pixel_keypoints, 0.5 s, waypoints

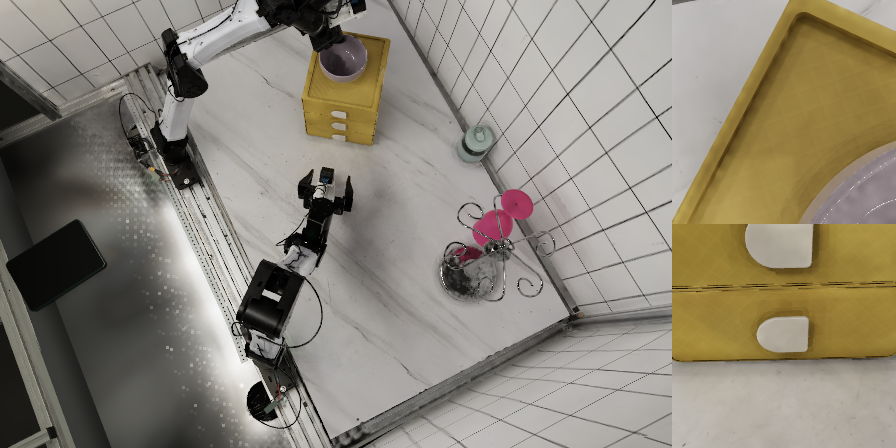R -16 -119 1357, 18 -81 56, 98 19 -4, 92. L 9 -443 1248, 54 3 84, 28 93 -22, 6. Camera 1391, 0 -23 -97

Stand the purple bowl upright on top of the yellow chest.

R485486500 L473192489506234486499202491
